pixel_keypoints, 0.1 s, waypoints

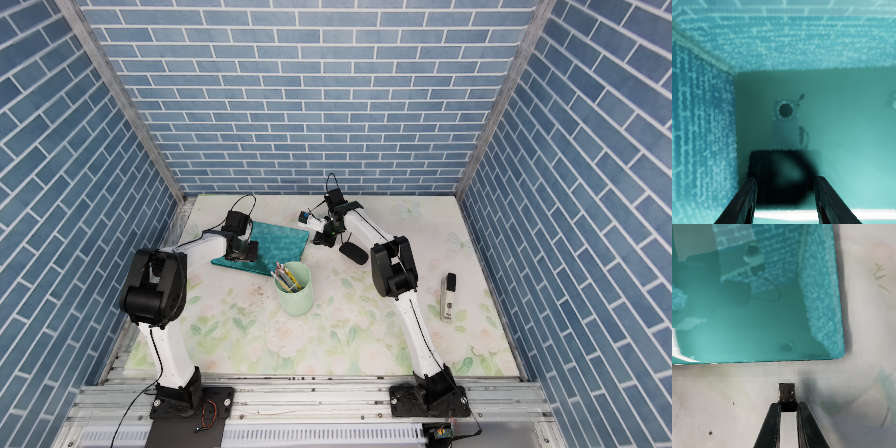R -70 60 1054, -55 41 72, 24 -75 62, 13. L -304 106 1020, 1 24 97, 100 2 -1, 42. Camera 886, 1 -64 -77

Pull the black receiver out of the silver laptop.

R488504456470525469472518461 L399533480418541483402542482
